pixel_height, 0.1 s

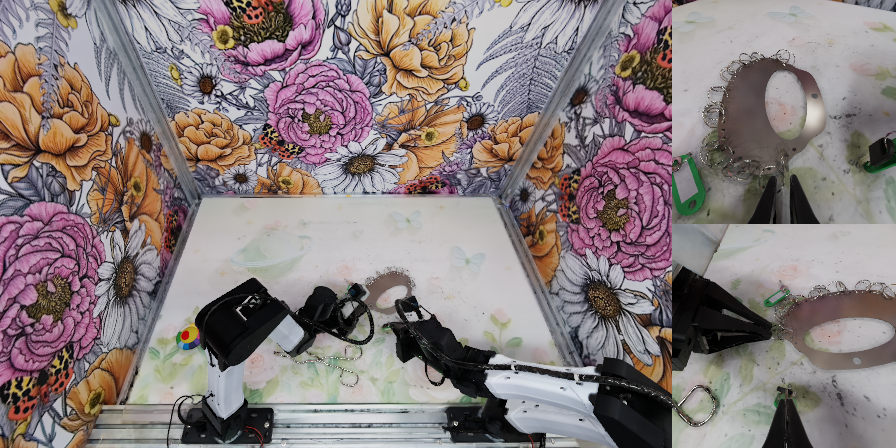R 151 821 349, -48 56 68, 86 15 49, 1. L 70 858 414, 76 47 45, 51 -1 -86, 10. Camera 886, 0 76 65, 100 0 0

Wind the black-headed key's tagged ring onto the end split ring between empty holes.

R396325092504501505499 L361310028500500500501
